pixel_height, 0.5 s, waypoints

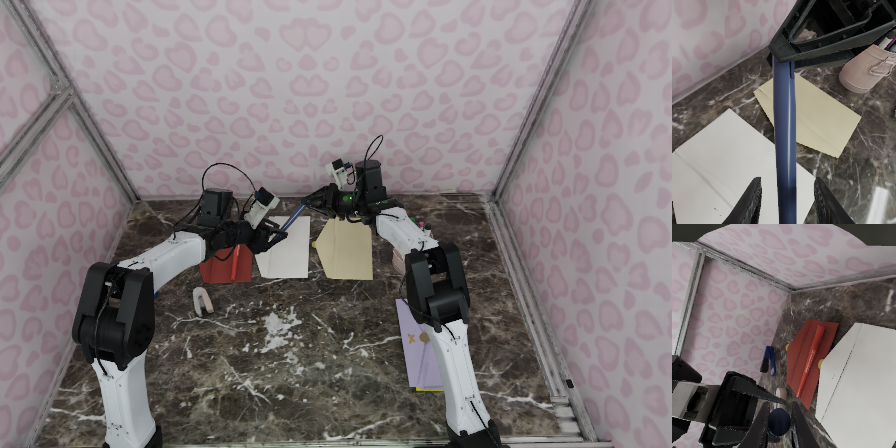R -76 737 671, -93 26 24, 33 89 31, 17. L -149 775 607, 72 53 45, 60 -16 -78, 39. Camera 917, 0 78 63, 100 0 0

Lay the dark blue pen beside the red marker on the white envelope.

R308202180500500500497 L283229139502498499489
